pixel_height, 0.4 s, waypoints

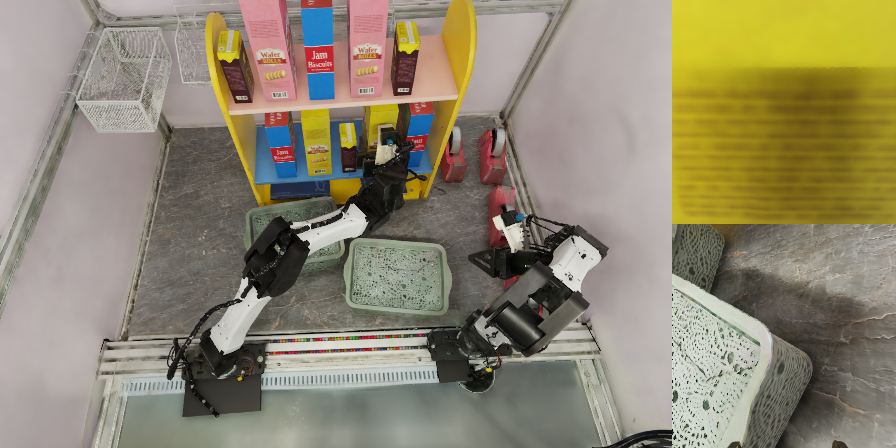R 328 846 354, -69 60 40, 72 57 39, 40. L 95 739 628, -11 0 99, 99 1 11, 83. Camera 992, -1 88 47, 100 2 0

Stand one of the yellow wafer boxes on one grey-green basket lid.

R478257146500500500499 L378138252500502499499
